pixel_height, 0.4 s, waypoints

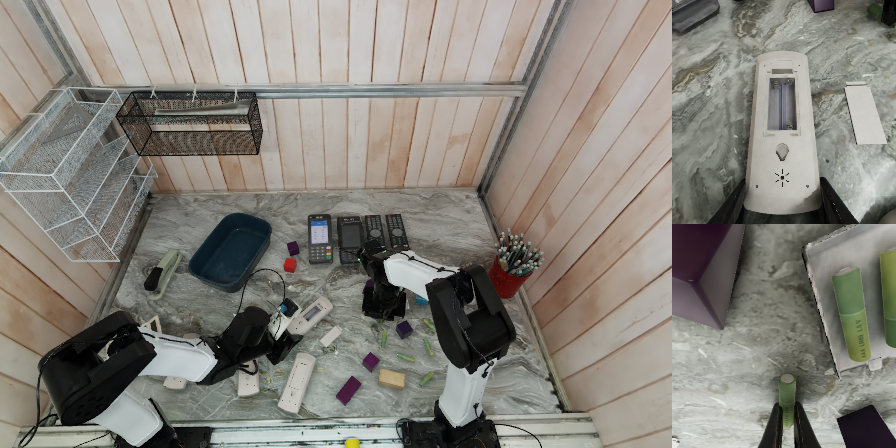R 109 875 414, 0 100 -4, 98 0 -18, 9. L -119 875 380, 56 64 53, 68 0 -73, 48. Camera 891, -1 77 64, 100 1 0

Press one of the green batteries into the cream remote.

R370309064496516505493 L292331016500500500493
